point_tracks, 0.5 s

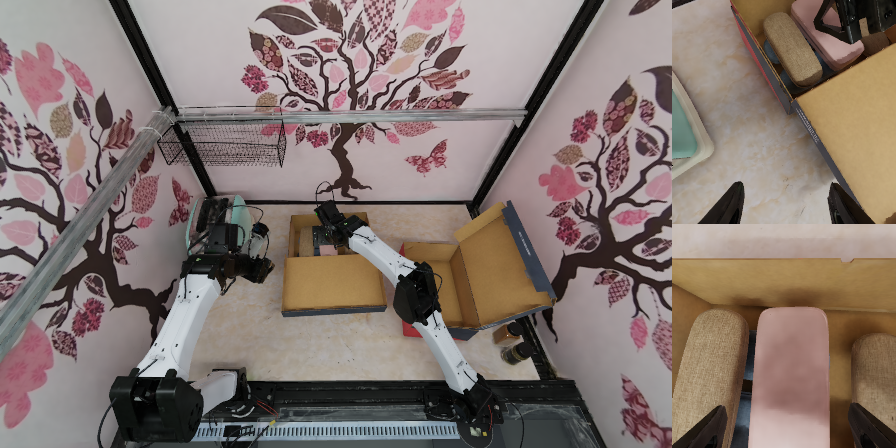R -27 44 979, -21 9 97, 98 -4 21, 82. L -216 114 796, 29 9 95, 89 35 -30, 54. Camera 887, 0 -64 -77
0: (335.4, 234.3, 0.863)
1: (314.5, 236.9, 0.969)
2: (342.3, 235.4, 0.990)
10: (236.1, 265.2, 0.681)
11: (272.7, 268.2, 0.784)
12: (252.3, 258.1, 0.807)

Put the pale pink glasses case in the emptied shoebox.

0: (333.6, 240.9, 0.903)
1: (314.7, 243.6, 1.012)
2: (341.5, 241.4, 1.030)
10: (236.0, 265.2, 0.681)
11: (272.8, 268.2, 0.784)
12: (252.3, 258.0, 0.807)
